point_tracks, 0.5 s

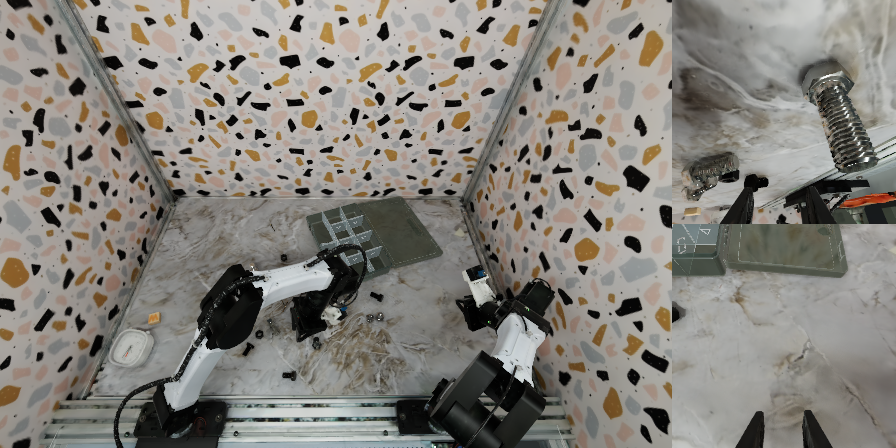R 338 205 829, -25 -7 97, 94 -26 23, 25. L -101 290 835, -40 78 49, 40 63 -67, 32. Camera 883, 1 -65 -76
0: (497.6, 317.4, 0.713)
1: (456.4, 304.0, 0.824)
2: (470.7, 298.7, 0.834)
10: (314.5, 303.4, 0.776)
11: (301.4, 341.5, 0.817)
12: (295.2, 324.6, 0.852)

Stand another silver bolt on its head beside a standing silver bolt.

0: (497.6, 317.5, 0.713)
1: (456.4, 304.0, 0.824)
2: (470.7, 298.7, 0.834)
10: (307.3, 308.6, 0.754)
11: (288.0, 338.7, 0.812)
12: (291.1, 319.9, 0.850)
